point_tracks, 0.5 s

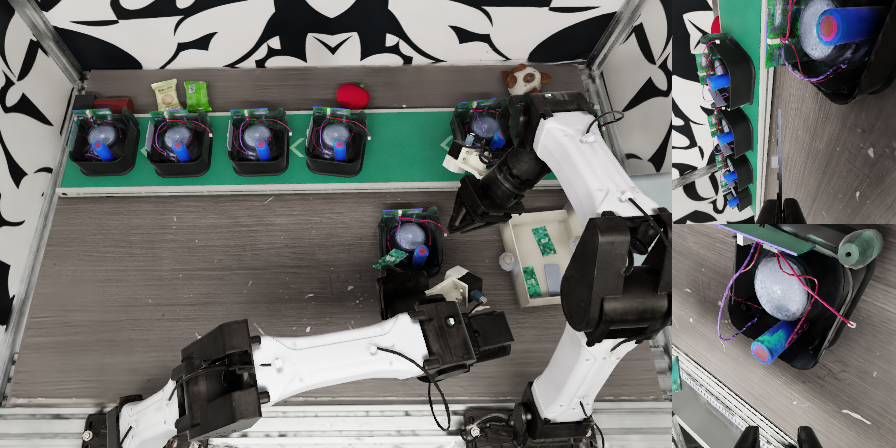R 201 4 814, -46 58 67, 83 1 56, 17. L 81 76 769, -21 -49 85, 13 85 52, 1. Camera 881, -2 -41 -91
0: (510.4, 179.3, 0.734)
1: (451.3, 226.2, 0.804)
2: (467.0, 226.4, 0.825)
10: (415.5, 324.5, 0.667)
11: (389.0, 278.8, 0.774)
12: (388.0, 268.1, 0.763)

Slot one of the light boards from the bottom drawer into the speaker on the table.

0: (511.4, 176.0, 0.737)
1: (452.3, 221.7, 0.809)
2: (468.2, 222.1, 0.829)
10: (418.7, 296.1, 0.682)
11: (392.0, 270.5, 0.798)
12: (385.6, 261.4, 0.790)
